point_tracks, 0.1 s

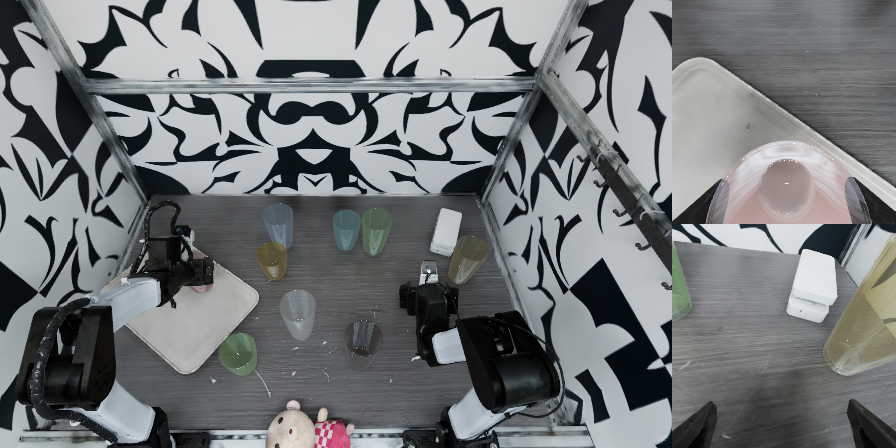R 244 164 967, 21 -38 90, 97 -1 -23, 90. L -377 115 976, -2 -5 100, 100 -2 2, 82. Camera 919, 1 -63 -78
0: (429.0, 313.3, 0.859)
1: (407.0, 285.4, 0.980)
2: (449.8, 286.7, 0.954)
10: (176.5, 275.4, 0.856)
11: (214.2, 266.6, 0.977)
12: (175.9, 267.3, 0.975)

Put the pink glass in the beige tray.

0: (429.0, 313.3, 0.859)
1: (407.0, 285.4, 0.979)
2: (449.8, 286.6, 0.954)
10: (175.9, 275.9, 0.859)
11: (208.6, 264.9, 0.980)
12: (178.5, 265.8, 0.977)
